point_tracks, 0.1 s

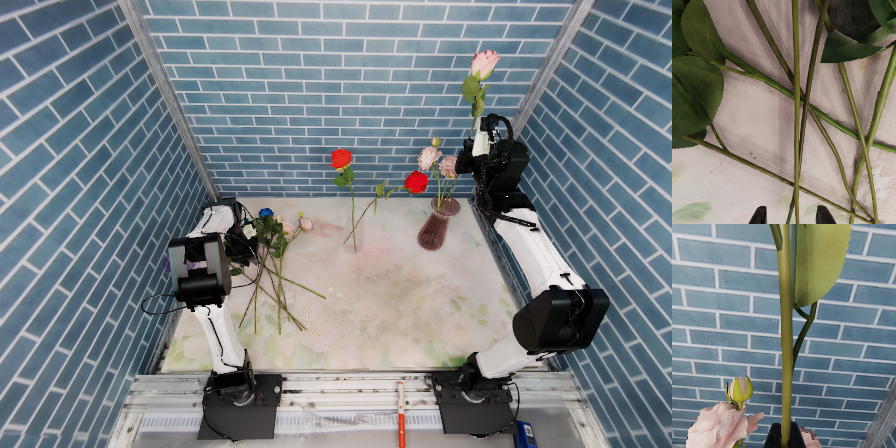R 363 -222 756, 0 -75 66, 100 -7 -8, 4. L -284 130 926, 16 67 72, 99 -13 -9, 26. Camera 876, 1 -65 -76
0: (483.6, 170.3, 0.676)
1: (463.7, 143.7, 0.757)
2: (472.5, 142.9, 0.755)
10: (236.9, 239.9, 0.840)
11: (258.3, 261.7, 0.924)
12: (245.1, 263.3, 0.928)

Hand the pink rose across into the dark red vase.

0: (481.0, 178.5, 0.690)
1: (462.8, 150.6, 0.768)
2: (470.2, 150.0, 0.767)
10: (239.0, 241.1, 0.847)
11: (260.1, 261.7, 0.934)
12: (247.1, 263.1, 0.939)
